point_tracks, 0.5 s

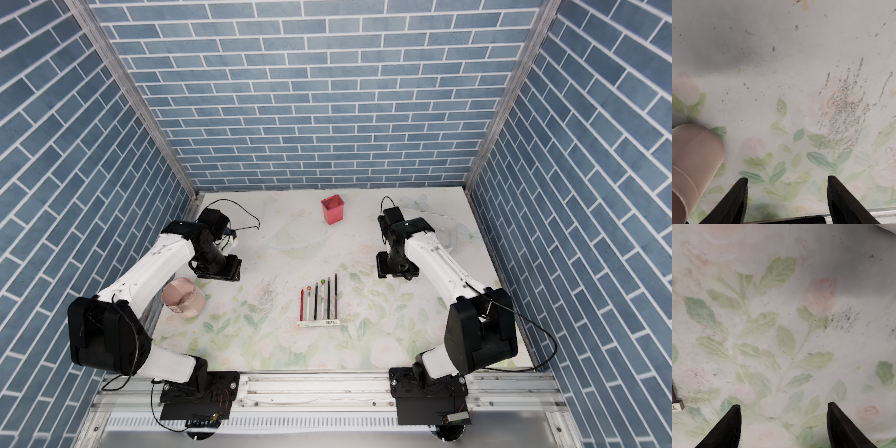R 171 146 843, 4 52 85, 100 -6 -2, 59. L -322 156 849, 5 54 84, 99 9 -11, 60. Camera 882, -3 -62 -79
0: (400.1, 256.5, 0.740)
1: (380.6, 274.5, 0.843)
2: (407.6, 273.0, 0.842)
10: (210.6, 258.6, 0.749)
11: (240.1, 278.0, 0.845)
12: (214.6, 275.0, 0.854)

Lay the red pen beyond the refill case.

0: (400.3, 255.7, 0.741)
1: (380.5, 273.5, 0.844)
2: (407.5, 272.2, 0.843)
10: (210.6, 258.6, 0.749)
11: (240.2, 278.1, 0.845)
12: (214.6, 275.1, 0.854)
